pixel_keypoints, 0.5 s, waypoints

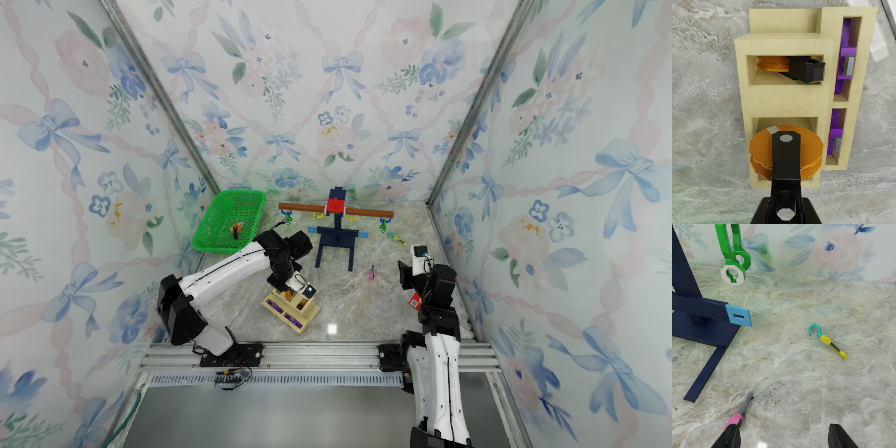R 245 134 755, -15 -44 89, 99 -13 10, 47. L -164 212 765, -1 63 78, -57 63 -53, 16. Camera 898, 0 -63 -78

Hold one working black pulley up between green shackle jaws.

R588594500562560501579556499 L446565487451592495455585485
